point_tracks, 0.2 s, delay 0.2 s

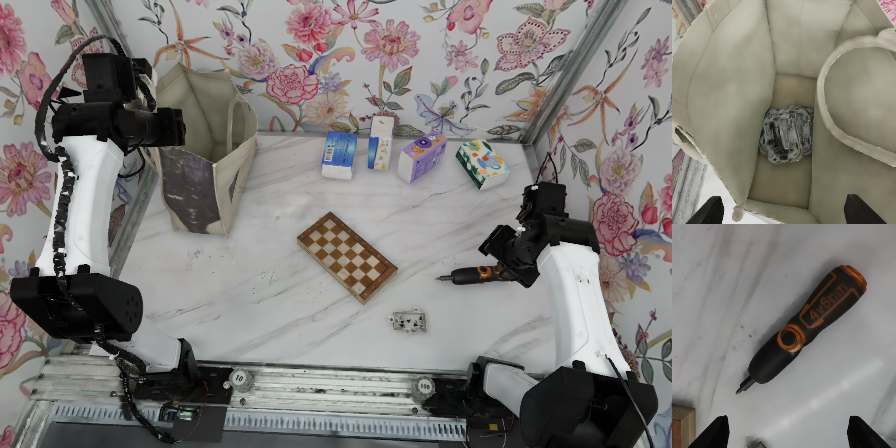R 344 76 792, 7 24 97, 74 63 -21, 68. L -340 -188 755, -5 -21 98, 100 -5 4, 68. Camera 859, 0 -55 -83
0: (525.5, 250.7, 0.676)
1: (484.3, 246.9, 0.801)
2: (519.7, 274.6, 0.783)
10: (136.0, 127.1, 0.638)
11: (186.6, 128.2, 0.756)
12: (141.3, 130.0, 0.753)

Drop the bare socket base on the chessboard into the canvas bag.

0: (525.5, 250.7, 0.676)
1: (484.2, 246.9, 0.801)
2: (519.9, 274.8, 0.783)
10: (107.6, 162.0, 0.570)
11: (165.3, 154.9, 0.689)
12: (114.0, 159.4, 0.683)
